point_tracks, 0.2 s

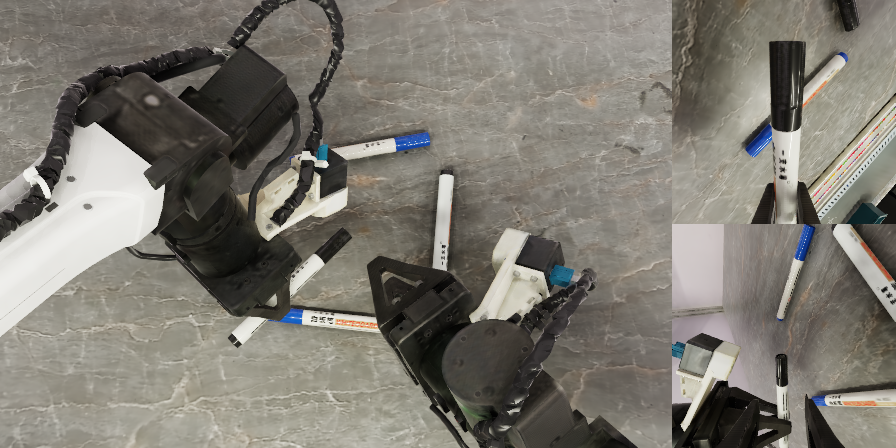R 43 48 654, -49 -54 69, 35 60 72, 32. L -56 64 680, 32 54 78, 63 49 -60, 13. Camera 751, 0 -22 -98
0: (477.9, 381.7, 0.572)
1: (378.9, 264.8, 0.635)
2: (398.5, 299.5, 0.673)
10: (208.0, 222.8, 0.587)
11: (281.7, 310.1, 0.670)
12: (259.4, 289.2, 0.690)

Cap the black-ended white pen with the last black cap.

0: (504.5, 379.8, 0.559)
1: (404.3, 275.9, 0.639)
2: (429.0, 315.7, 0.670)
10: (205.0, 211.7, 0.588)
11: (273.1, 274.1, 0.688)
12: (256.2, 263.4, 0.697)
